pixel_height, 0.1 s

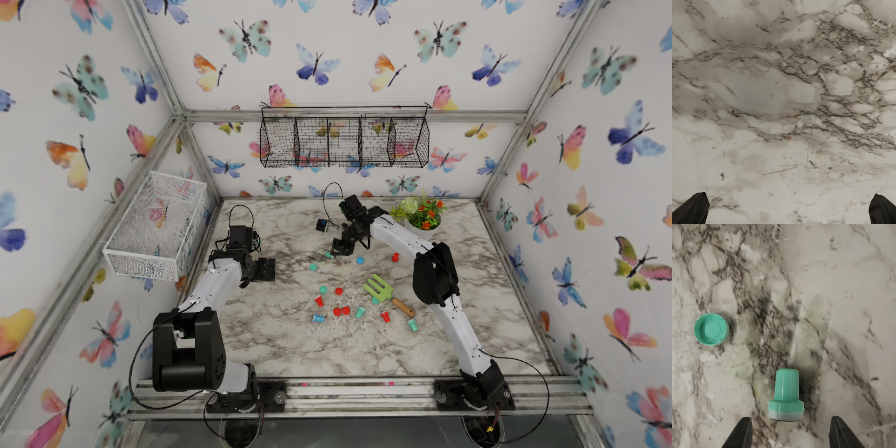R 2 827 575, -51 86 11, 24 1 97, 42. L -244 786 449, -1 92 40, 100 -1 4, 93. Camera 887, 1 77 64, 100 -1 0

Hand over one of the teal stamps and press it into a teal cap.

R334249044505505502499 L259273104499503493460
